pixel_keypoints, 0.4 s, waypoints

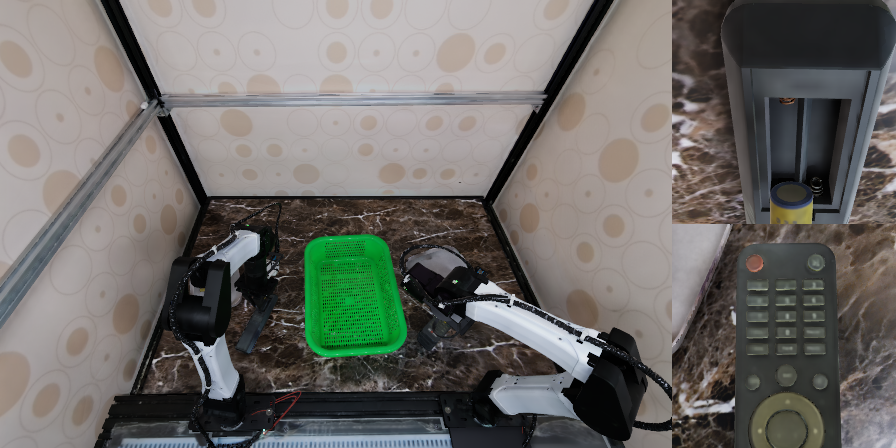R 299 212 778, 42 24 88, 65 59 -47, 73. L -225 228 875, -11 81 57, 95 26 -19, 9. Camera 881, 1 -65 -76

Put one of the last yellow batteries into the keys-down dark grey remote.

R611623500601604500631643500 L422575510426621511420617509
